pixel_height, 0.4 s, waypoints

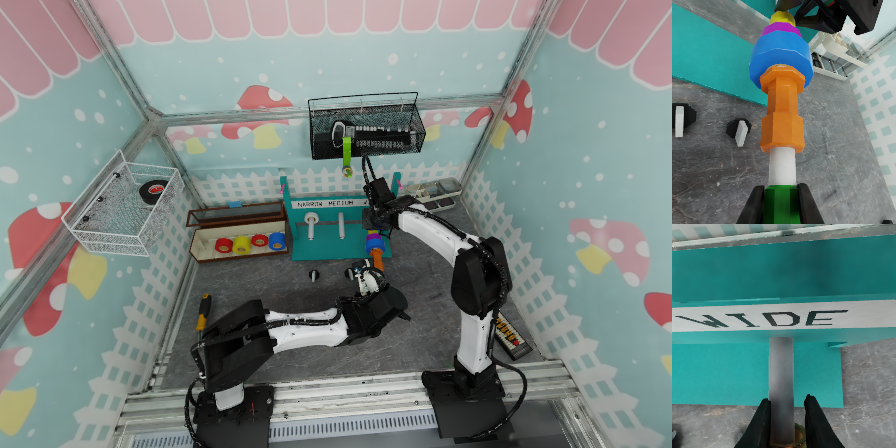R 116 687 577, -9 83 56, 100 9 3, 22. L 119 704 363, 27 45 85, 84 -54 2, 21. Camera 852, -1 77 64, 100 1 0

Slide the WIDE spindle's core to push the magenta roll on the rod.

R375215202498499500522 L380286146502500500479
